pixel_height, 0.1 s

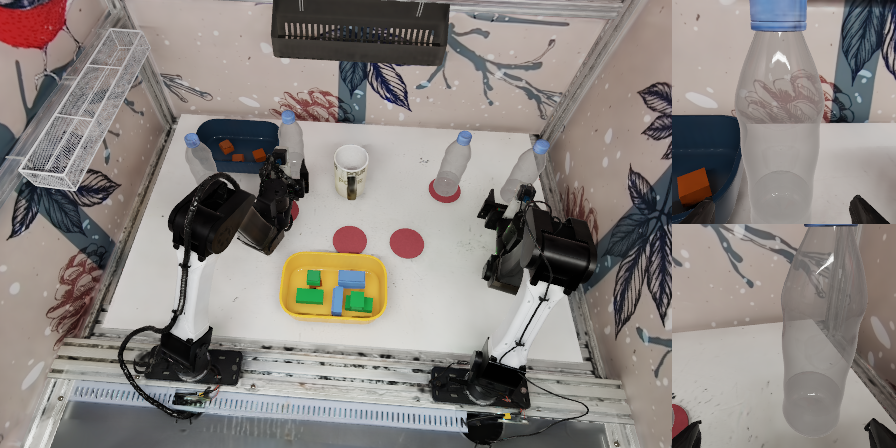R 447 847 606, 27 10 96, 96 0 -27, 90. L -116 833 706, 8 6 100, 100 0 -8, 71. Camera 946, 1 85 53, 100 -1 0

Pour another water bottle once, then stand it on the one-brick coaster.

R519192115505505498501 L289163113500500500501
